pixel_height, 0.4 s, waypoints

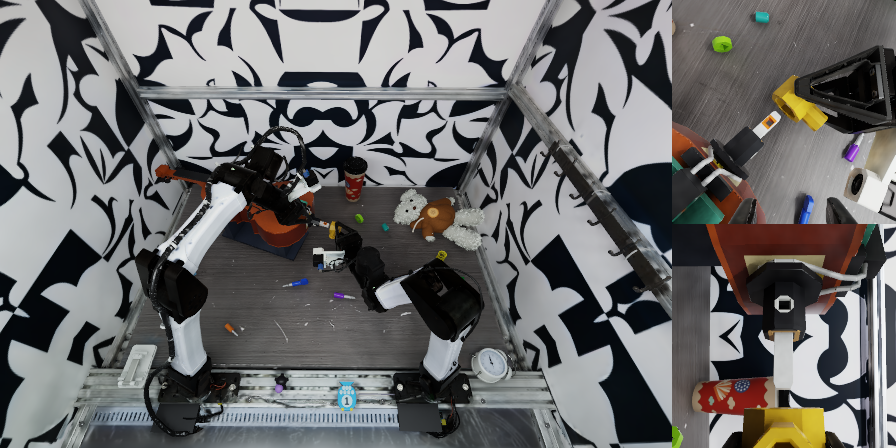R 17 722 537, -43 1 90, -1 -100 0, 36. L -77 636 523, 61 77 19, 42 -10 -90, 33. Camera 897, 1 79 61, 100 -1 0

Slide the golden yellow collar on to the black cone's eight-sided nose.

R332228174500500500464 L305215261500500500501
